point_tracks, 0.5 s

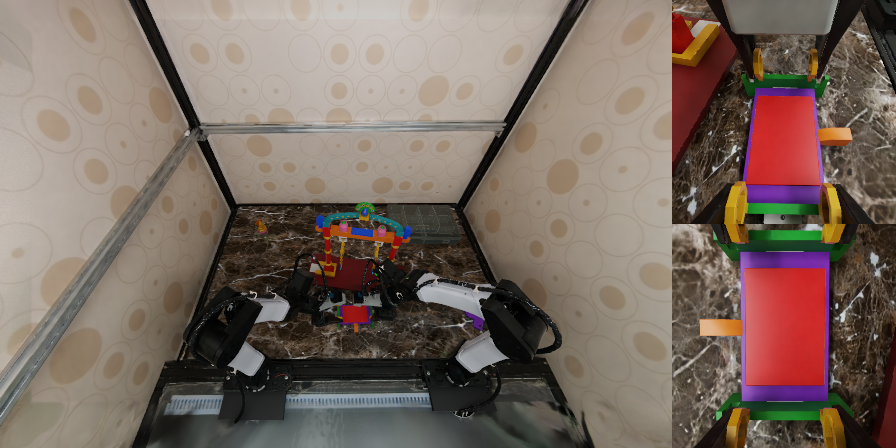R 128 301 853, -42 60 68, -2 -76 65, 57. L 7 304 850, 83 34 44, 4 76 -65, 59. Camera 897, 0 -65 -76
0: (392.3, 296.6, 0.770)
1: (374.0, 321.3, 0.828)
2: (371.3, 299.6, 0.878)
10: (307.8, 304.6, 0.797)
11: (338.6, 322.8, 0.824)
12: (337.6, 300.4, 0.875)

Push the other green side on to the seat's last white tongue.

0: (393.9, 296.5, 0.766)
1: (375.8, 323.0, 0.821)
2: (372.8, 298.0, 0.878)
10: (307.4, 304.5, 0.793)
11: (338.5, 324.0, 0.817)
12: (337.4, 298.8, 0.874)
